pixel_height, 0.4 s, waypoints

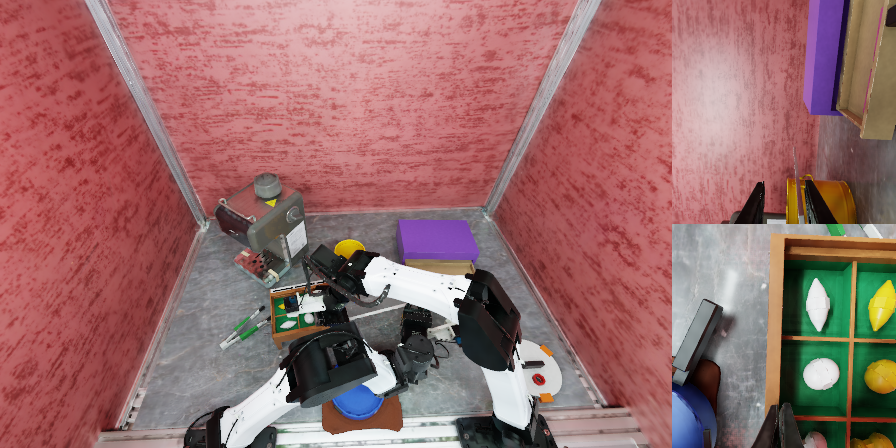R -54 699 339, -41 91 -7, -27 -5 96, 0. L 201 683 396, 20 -4 98, 3 100 4, 24. Camera 803, -1 71 70, 100 2 0

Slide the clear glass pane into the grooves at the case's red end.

R325324097498501493500 L412302099498498505501
